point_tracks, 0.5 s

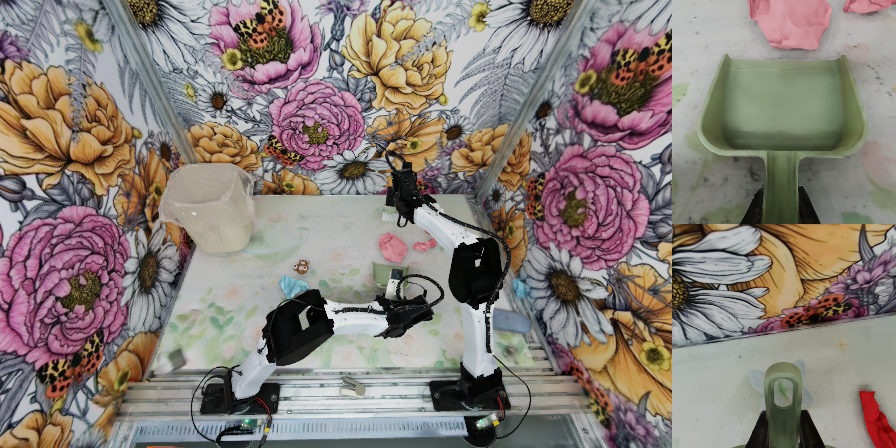R 228 -108 1009, 13 -27 95, 99 12 -10, 18. L 172 230 899, 12 -15 98, 99 13 -10, 19. Camera 884, 0 -64 -77
0: (403.1, 200.0, 0.895)
1: (394.6, 193.0, 1.011)
2: (405.3, 194.2, 1.007)
10: (393.3, 314.0, 0.781)
11: (396.4, 297.5, 0.897)
12: (384.0, 295.6, 0.901)

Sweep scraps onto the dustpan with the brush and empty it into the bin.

0: (402.1, 203.4, 0.907)
1: (396.5, 196.4, 1.023)
2: (402.1, 197.1, 1.020)
10: (393.3, 314.8, 0.784)
11: (392.9, 297.8, 0.901)
12: (386.6, 296.8, 0.903)
